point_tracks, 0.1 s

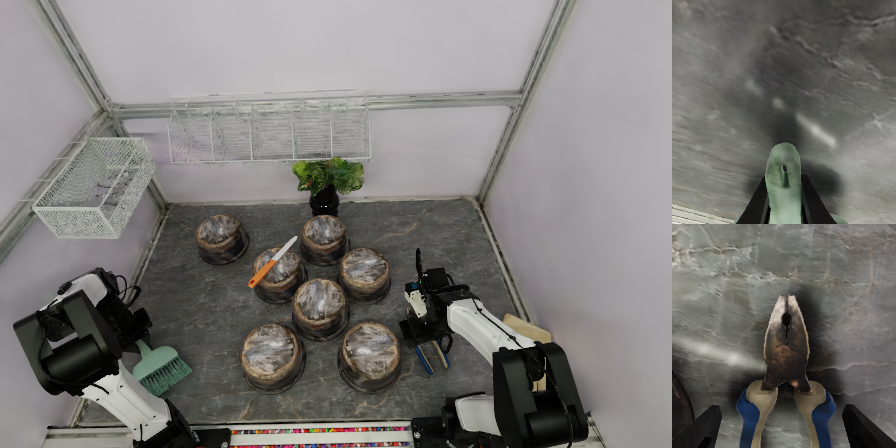R 224 286 898, -8 50 86, 94 -24 22, 87. L -498 317 882, 12 76 64, 76 -48 44, 21. Camera 893, -2 -65 -76
0: (436.3, 321.3, 0.794)
1: (402.9, 339.3, 0.886)
2: (439.1, 326.6, 0.910)
10: (119.0, 319.5, 0.806)
11: (151.2, 341.6, 0.891)
12: (135.4, 351.7, 0.873)

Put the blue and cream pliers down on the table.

0: (436.3, 321.3, 0.794)
1: (402.8, 339.3, 0.886)
2: (439.1, 326.6, 0.910)
10: (121.7, 320.6, 0.816)
11: (149.4, 345.0, 0.897)
12: (141.8, 350.0, 0.888)
